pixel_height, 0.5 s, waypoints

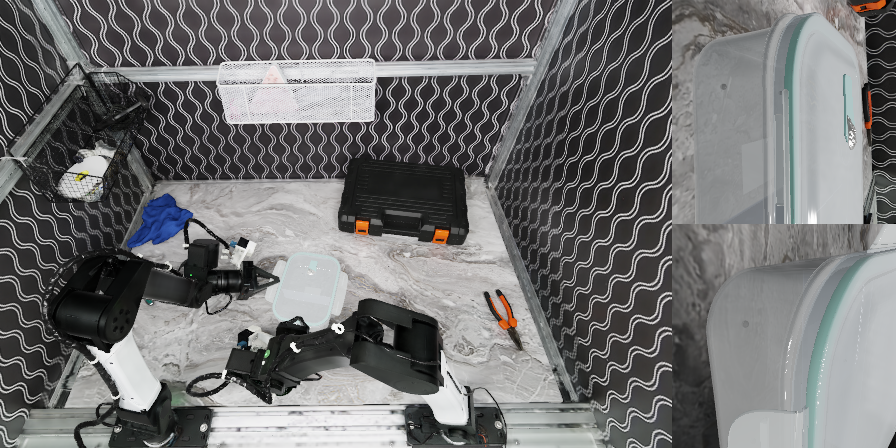R -103 811 354, 8 58 81, 13 -81 57, 38. L -171 802 477, 89 38 25, 42 -90 -10, 2. Camera 869, -1 77 64, 100 2 0

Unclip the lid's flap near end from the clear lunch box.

R295332061474500511496 L273279067501498501498
